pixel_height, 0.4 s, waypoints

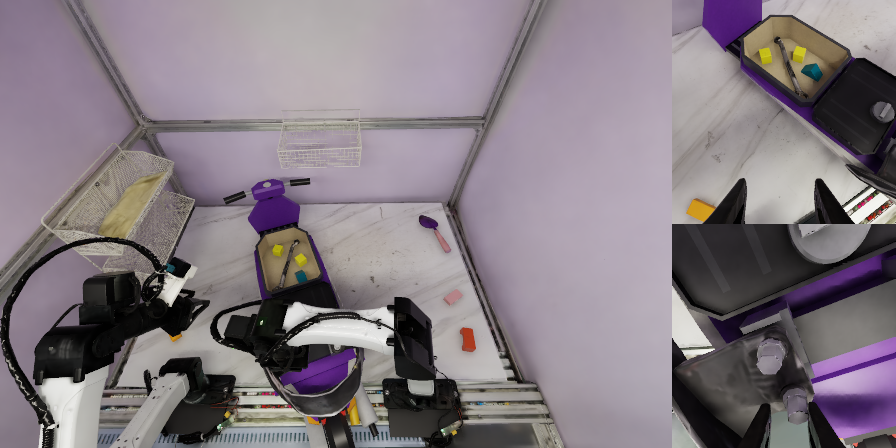R -116 722 183, 1 100 0, 100 -1 -3, 26. L -330 595 286, 36 68 63, 87 1 -50, 41. Camera 869, -1 76 65, 100 1 0

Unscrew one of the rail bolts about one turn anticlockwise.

R293362145501499500499 L197299274500500500501
